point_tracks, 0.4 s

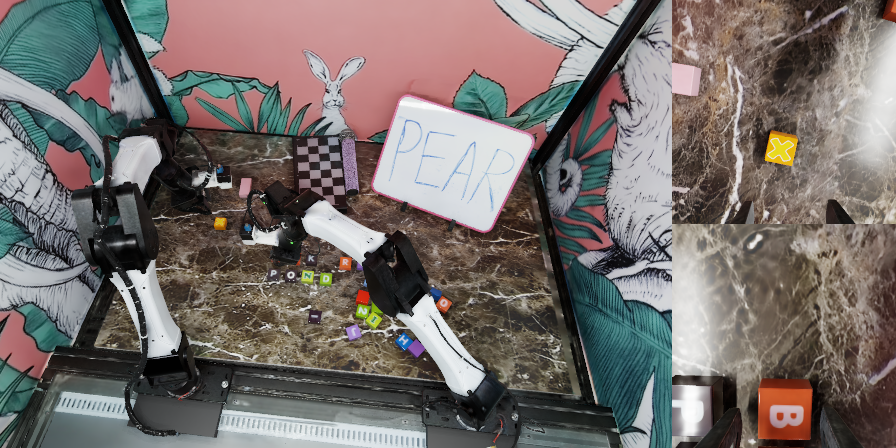R -144 79 1010, -37 48 80, 7 -84 54, 46. L -326 -49 986, 32 46 82, 17 83 -53, 40. Camera 920, 2 -54 -84
0: (293.0, 233.2, 0.915)
1: (278.0, 266.3, 0.993)
2: (281.7, 243.8, 1.028)
10: (174.1, 177.5, 0.887)
11: (205.8, 214.2, 0.970)
12: (206.0, 195.0, 1.002)

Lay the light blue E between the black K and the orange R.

0: (323.8, 230.8, 0.851)
1: (317.2, 263.2, 0.945)
2: (305.8, 239.1, 0.964)
10: (174.1, 177.6, 0.887)
11: (205.8, 214.3, 0.970)
12: (206.0, 194.9, 1.002)
